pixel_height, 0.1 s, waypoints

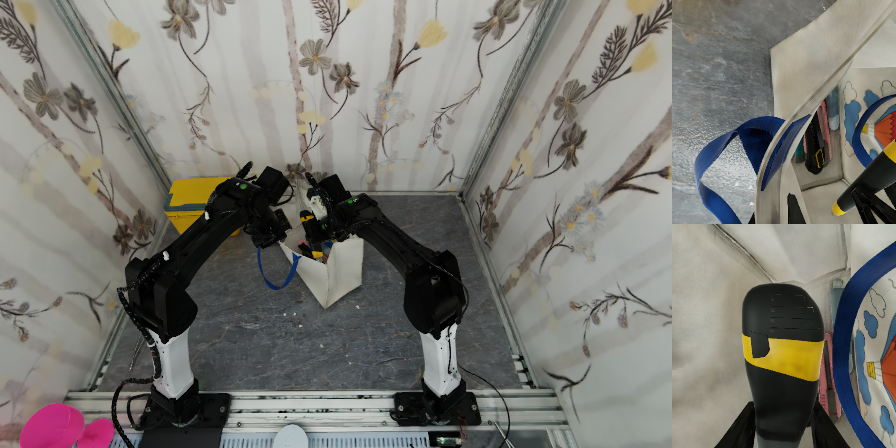R -56 709 535, -46 83 31, 82 27 51, 38. L -153 690 503, 14 97 22, 86 -23 45, 12. Camera 892, 1 78 63, 100 -1 0

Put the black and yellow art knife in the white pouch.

R313226218508500507462 L279241201501501501488
